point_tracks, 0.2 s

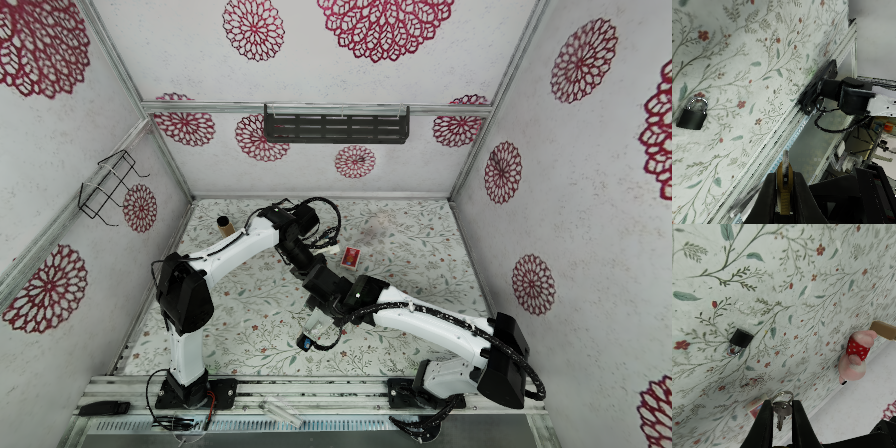R -48 214 735, -40 29 87, -76 -64 -13, 13. L -30 167 754, 58 77 27, 58 -15 -80, 11. Camera 878, 1 -65 -76
0: (336.0, 303.4, 0.630)
1: (322.7, 308.8, 0.737)
2: (313.2, 301.4, 0.733)
10: (297.5, 253.0, 0.721)
11: (328.1, 285.9, 0.742)
12: (321.8, 285.6, 0.767)

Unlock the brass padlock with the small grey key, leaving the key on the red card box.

0: (335.9, 301.4, 0.628)
1: (319.0, 305.4, 0.732)
2: (313.2, 300.7, 0.729)
10: (297.6, 253.4, 0.729)
11: (325.9, 286.0, 0.756)
12: (321.8, 285.7, 0.772)
